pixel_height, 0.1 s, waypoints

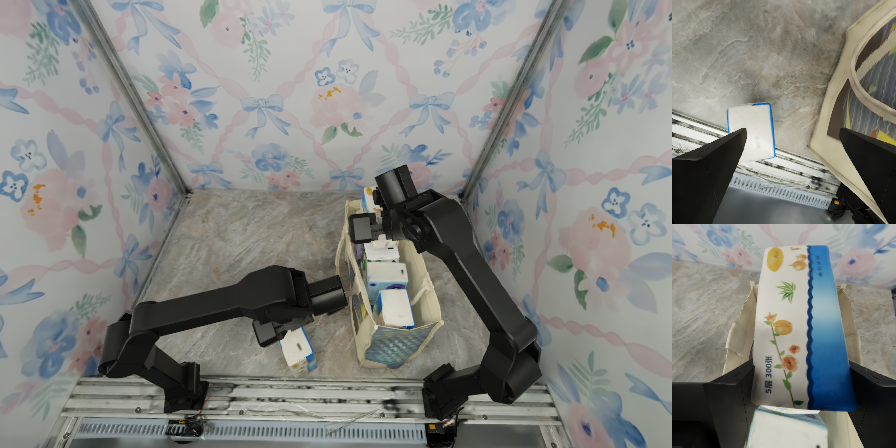R 118 529 433, -11 77 63, 99 1 16, 50. L -63 651 260, 9 95 29, 90 -20 39, 86. Camera 867, 1 77 63, 100 -1 0

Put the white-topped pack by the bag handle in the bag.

R384225338501499500461 L293339166508498530499
